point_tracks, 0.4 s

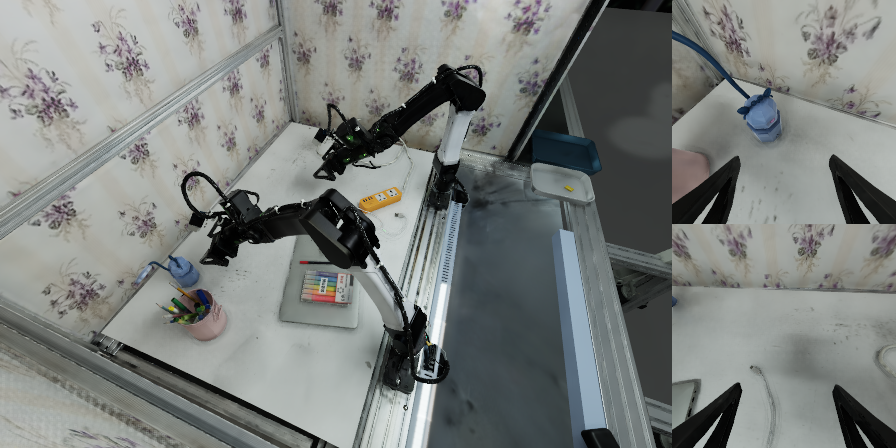R -51 -197 992, -78 20 59, 27 -74 61, 94. L -359 66 814, -86 36 37, -4 -77 64, 89. Camera 770, 0 -64 -77
0: (349.6, 154.4, 0.921)
1: (316.0, 177.1, 0.957)
2: (326.1, 156.5, 1.026)
10: (239.7, 232.5, 0.769)
11: (212.9, 232.1, 0.849)
12: (203.6, 263.9, 0.779)

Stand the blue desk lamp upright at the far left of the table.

done
